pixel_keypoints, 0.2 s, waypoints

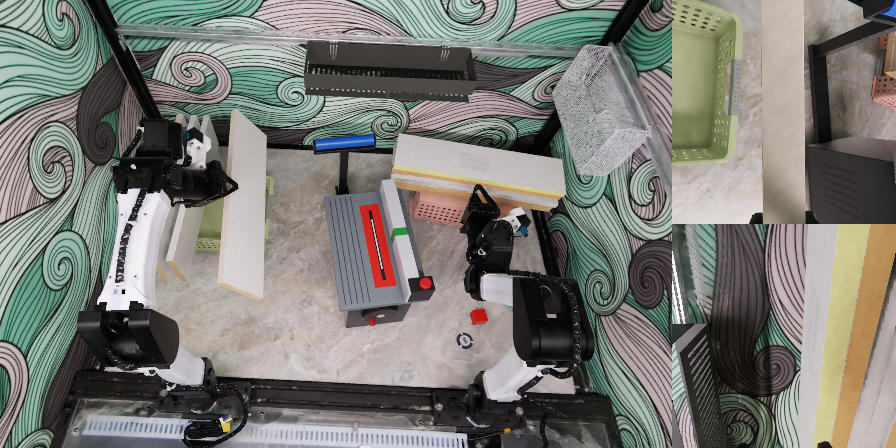R 342 -75 985, 11 -85 52, -3 52 85, 29. L -224 -76 857, 43 -1 90, 86 -30 -41, 15. Camera 1000, 2 -51 -86

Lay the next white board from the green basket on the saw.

R644517500643444497636463503 L359456468414450458408456455
